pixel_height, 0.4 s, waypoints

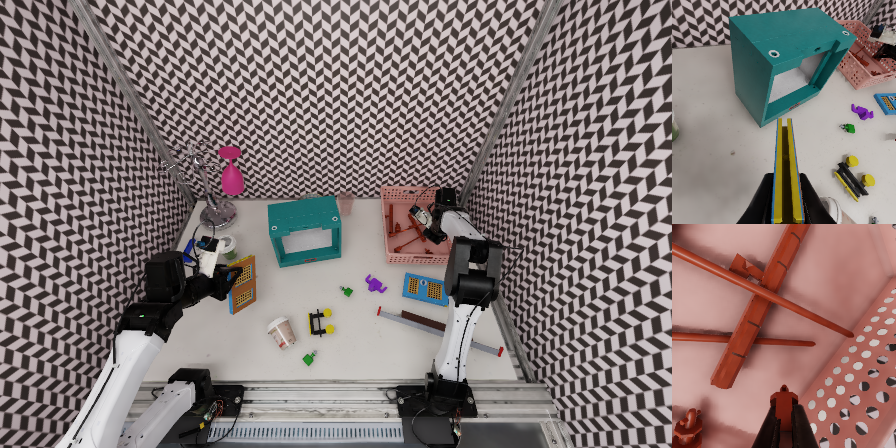R 352 816 631, 19 88 44, 65 -45 61, 10. L -272 651 385, 49 50 71, 87 -22 -44, 14. Camera 878, -1 77 64, 100 1 0

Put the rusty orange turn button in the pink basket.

R435238039494499502493 L236270226500500500486
